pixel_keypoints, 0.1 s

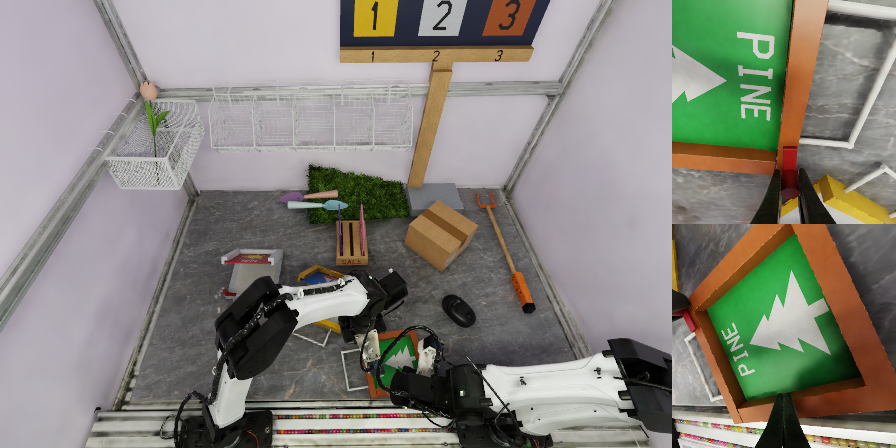R 156 373 779, -27 27 92, 87 47 12, 0. L 61 285 849, 0 62 79, -97 21 -16, 12. Camera 877, 0 -63 -77

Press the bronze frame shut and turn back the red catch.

R595756507565741505572746504 L527639500521672498527664501
